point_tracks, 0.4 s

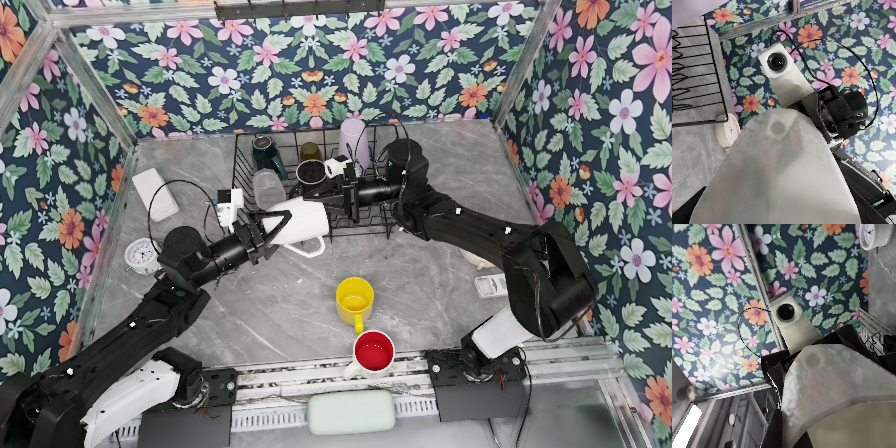R -49 -47 721, -99 14 -4, 7 73 67, 7. L -97 -1 732, 84 -47 27, 12 -32 -94, 78. Camera 885, -2 -53 -85
0: (372.9, 190.7, 0.726)
1: (308.8, 193.5, 0.712)
2: (310.5, 204.6, 0.730)
10: (226.7, 254.4, 0.700)
11: (284.6, 214.7, 0.687)
12: (284.8, 231.3, 0.778)

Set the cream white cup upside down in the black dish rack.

0: (373.1, 190.1, 0.728)
1: (308.2, 186.9, 0.703)
2: (311.7, 210.0, 0.741)
10: (225.5, 256.1, 0.702)
11: (283.8, 221.1, 0.708)
12: (283.9, 230.8, 0.761)
